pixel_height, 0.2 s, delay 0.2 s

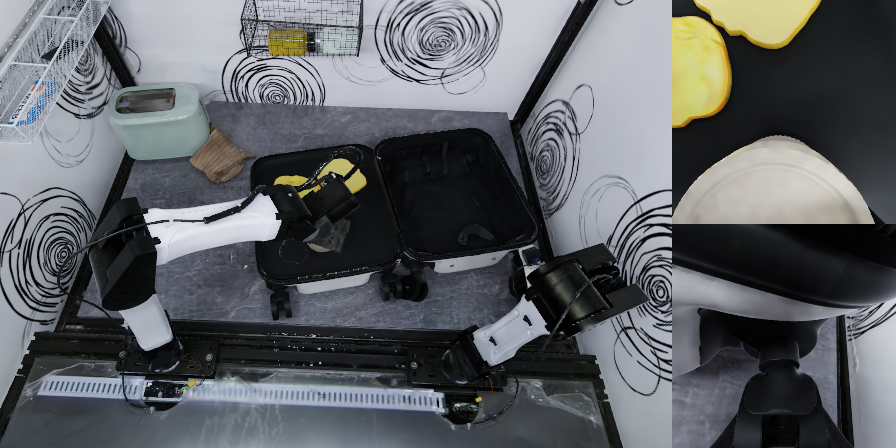R 462 858 393, -1 45 89, 91 -36 19, 42. L -17 755 436, 15 87 47, 94 2 -35, 78. Camera 894, 1 86 51, 100 -2 0

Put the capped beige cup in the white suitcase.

R522268035500499502494 L325227135505499498494
